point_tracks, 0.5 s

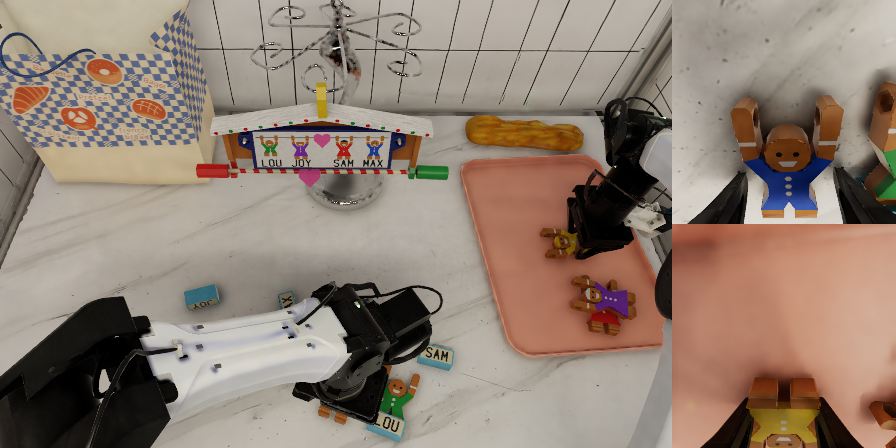R 407 30 823, -2 55 83, -3 83 -55, 44. L 5 240 681, -2 56 83, 94 30 -17, 62. Camera 714, 1 -56 -83
0: (614.0, 199.3, 0.723)
1: (574.1, 225.9, 0.841)
2: (583.2, 258.6, 0.805)
10: (342.7, 370.1, 0.581)
11: (367.7, 407.7, 0.674)
12: (312.3, 386.5, 0.688)

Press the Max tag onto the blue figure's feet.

0: (614.2, 199.4, 0.723)
1: (572.9, 221.2, 0.846)
2: (584.9, 264.0, 0.800)
10: (342.6, 370.0, 0.582)
11: (346.5, 399.6, 0.679)
12: (332.9, 394.4, 0.683)
